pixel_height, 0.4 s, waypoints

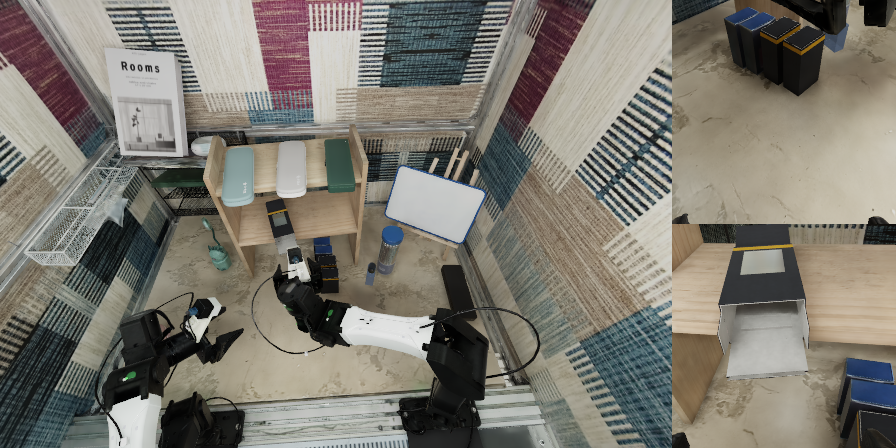R -114 662 407, -29 25 92, 95 3 30, 75. L -264 689 264, 63 43 64, 71 1 -71, 74. Camera 900, 0 77 64, 100 0 0

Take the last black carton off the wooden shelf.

R292259246497496495501 L229322210500500500501
